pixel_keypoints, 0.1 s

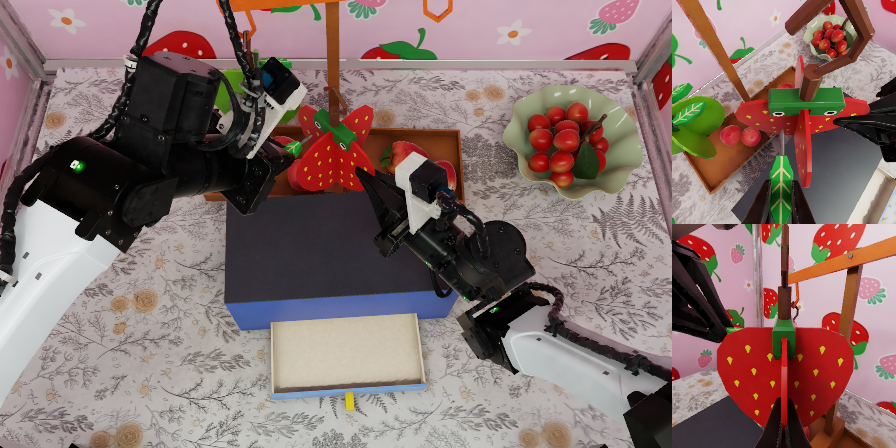R 37 -59 691, -70 -68 19, 71 -64 29, 3. L -65 -78 654, 54 -17 82, 69 66 -32, 15. Camera 867, -1 -43 -90

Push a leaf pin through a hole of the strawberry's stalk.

R603529500525434501536421499 L372402500453396502441381495
